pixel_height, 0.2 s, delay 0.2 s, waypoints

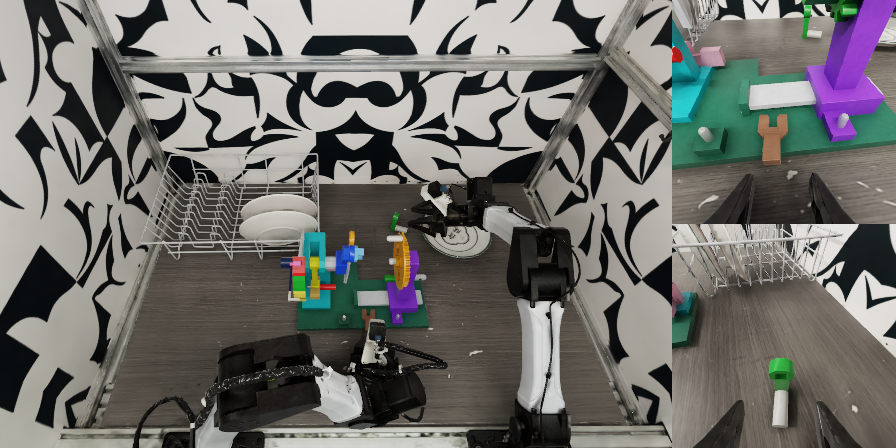R 227 811 682, -89 36 27, 29 0 96, 50. L 95 849 343, 8 39 92, 100 0 -9, 38. Camera 887, 1 78 63, 100 -1 0

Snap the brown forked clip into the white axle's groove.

R414217076500500500501 L369328025501497499501
